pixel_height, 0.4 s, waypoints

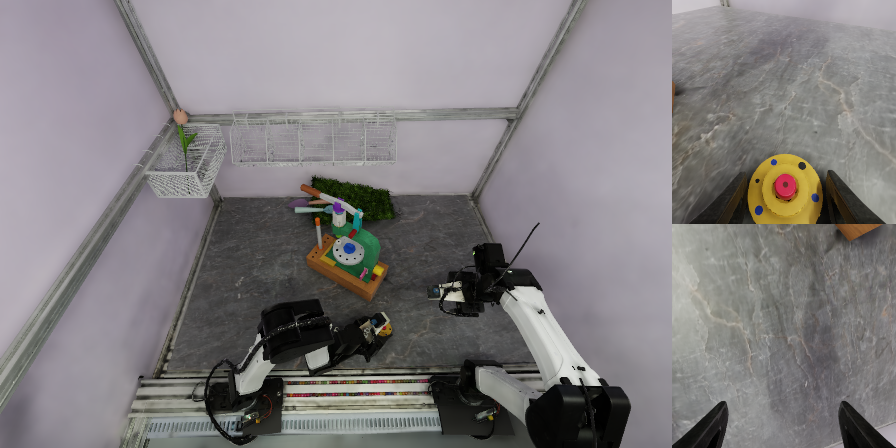R 335 757 340, -18 94 29, 0 -30 96, 76. L 143 874 286, 80 37 47, 51 -1 -86, 54. Camera 888, 0 78 63, 100 0 0

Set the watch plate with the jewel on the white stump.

R452296132500501500501 L382329014499499502486
